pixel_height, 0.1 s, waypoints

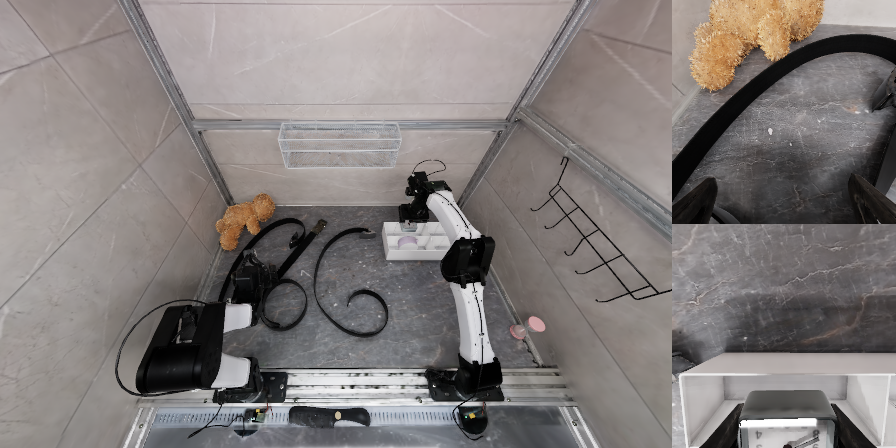R 304 688 603, 1 95 30, 100 -1 0, 60. L -292 736 400, -24 51 83, 97 5 25, 94. Camera 798, 0 76 65, 100 0 0

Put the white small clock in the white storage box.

R405228061493500500485 L257269063
